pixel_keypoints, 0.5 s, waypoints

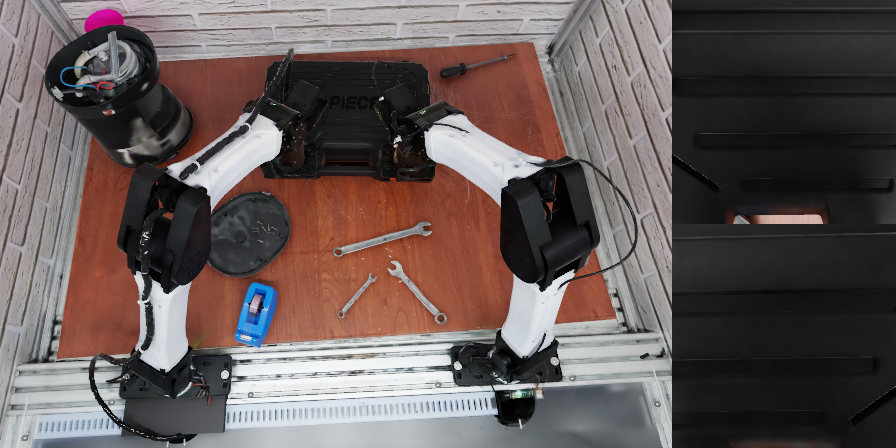R 138 -105 894, -1 18 98, 100 2 0, 55. L -89 -111 890, -1 17 98, 100 1 1, 57. Camera 856, 1 -35 -94

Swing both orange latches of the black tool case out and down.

R575397497546425498584426498 L452394500474424500441424500
